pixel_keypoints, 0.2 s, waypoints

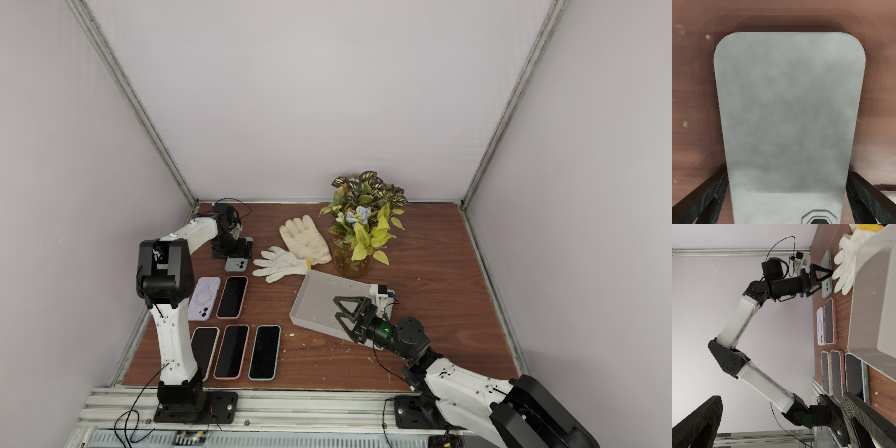R 10 218 731, -86 -37 36, 3 66 75, 87. L -360 119 1047, 3 51 86, 100 0 -3, 87. Camera 880, -2 -65 -76

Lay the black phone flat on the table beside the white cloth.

R546662499503613504504639496 L388516473416539476384539477
